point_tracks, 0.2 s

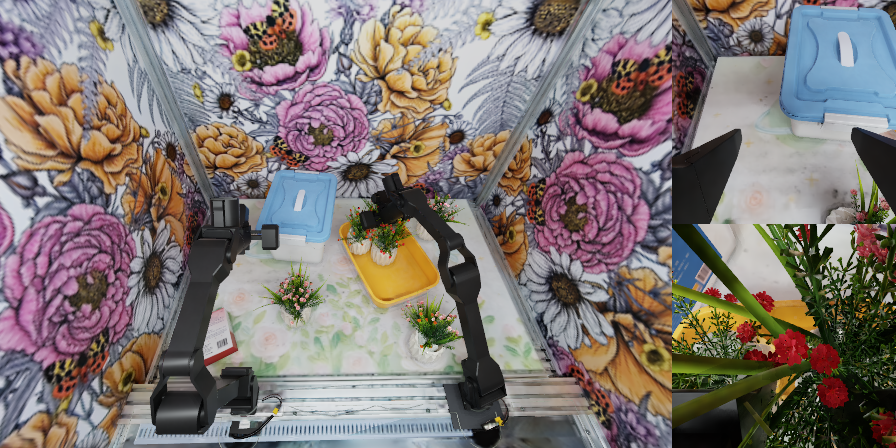R 148 -5 1039, -31 28 91, 91 -19 37, 27. L -238 24 772, -3 -14 99, 100 0 3, 86. Camera 882, 2 -65 -76
0: (392.6, 212.2, 0.930)
1: (370.9, 223.8, 1.031)
2: (381.9, 221.3, 1.048)
10: (234.6, 241.6, 0.653)
11: (268.3, 232.6, 0.774)
12: (229.0, 232.7, 0.770)

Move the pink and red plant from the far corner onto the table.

0: (403.3, 204.6, 0.897)
1: (380.4, 213.8, 1.003)
2: (392.0, 211.7, 1.018)
